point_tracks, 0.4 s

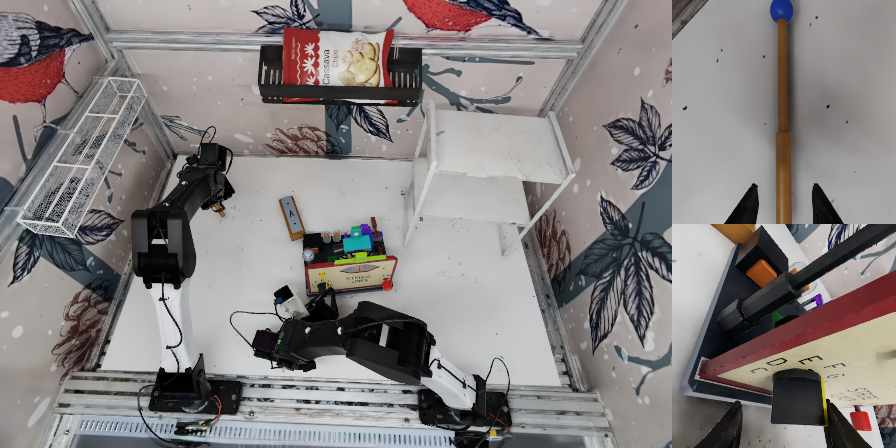R -30 185 929, 30 -57 76, 63 -49 -61, 53. L -366 -80 1089, -31 12 94, 79 -51 33, 34. Camera 932, 0 -54 -84
0: (307.4, 334.8, 0.837)
1: (315.6, 301.9, 0.951)
2: (333.1, 291.3, 0.906)
10: (213.2, 188.8, 0.976)
11: (221.5, 192.8, 1.098)
12: (205.1, 201.6, 1.080)

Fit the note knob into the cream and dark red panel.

0: (306.9, 331.2, 0.834)
1: (314.8, 297.2, 0.945)
2: (331.9, 287.5, 0.902)
